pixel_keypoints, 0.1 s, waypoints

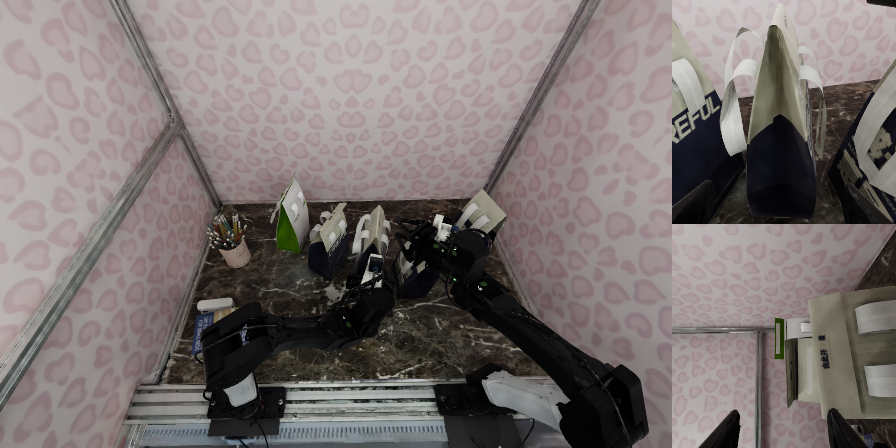R 167 13 736, -63 -53 57, 10 67 74, 53. L 100 128 797, 17 -61 77, 98 17 -8, 79. Camera 893, -1 -64 -77

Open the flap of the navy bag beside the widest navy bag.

R601548499564492496562522503 L532617494551567493520560494
